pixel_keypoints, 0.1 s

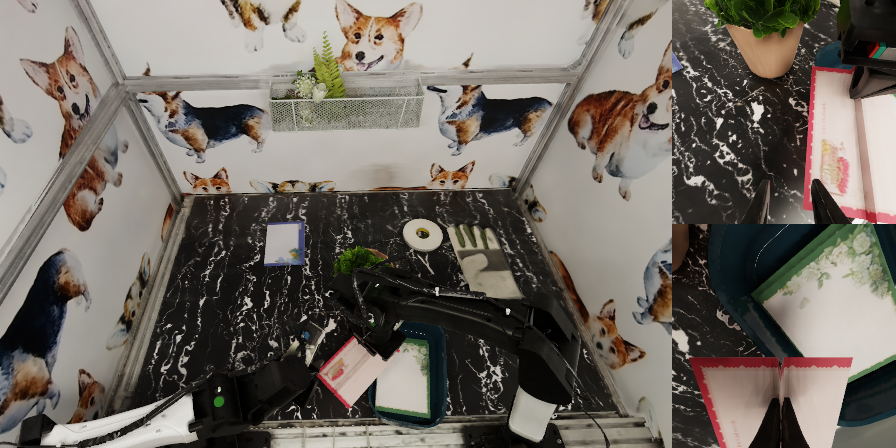R 83 271 789, 2 65 76, 71 53 -46, 2. L -48 281 744, 46 -6 89, 81 45 -39, 32. Camera 894, -1 -64 -77

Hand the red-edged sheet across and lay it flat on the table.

R542649500535681498541689502 L442744503487717502465692505
